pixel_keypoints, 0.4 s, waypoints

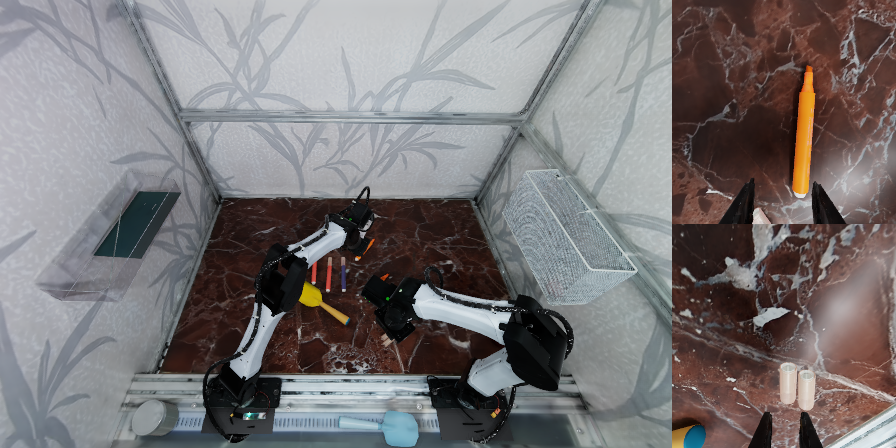R 158 317 817, -2 62 78, 57 65 -50, 20. L 75 81 996, 21 28 94, 83 46 -32, 39. Camera 884, 1 -63 -78

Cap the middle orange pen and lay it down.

R560636502549651498556665503 L517525510530545505515530510
